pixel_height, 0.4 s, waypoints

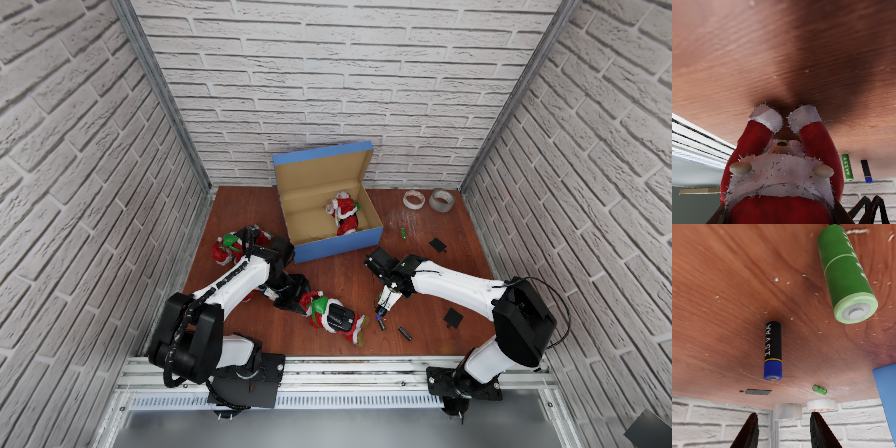R 240 799 391, 29 84 45, -83 -2 56, 33. L -57 795 303, 55 82 -17, 31 -1 95, 48. Camera 886, 3 79 61, 100 -4 0

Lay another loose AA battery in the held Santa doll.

R399286037501501497501 L306304091500500500495
